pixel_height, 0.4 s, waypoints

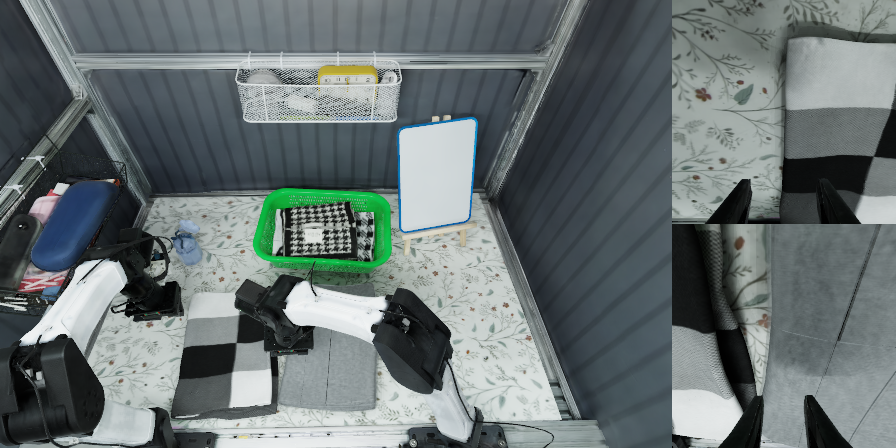R -106 822 309, -3 100 1, 100 3 8, 28. L -389 778 376, 5 100 7, 99 -6 13, 44. Camera 895, 0 77 64, 100 1 0

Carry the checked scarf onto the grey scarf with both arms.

R281345092497498510510 L172321106493502496501
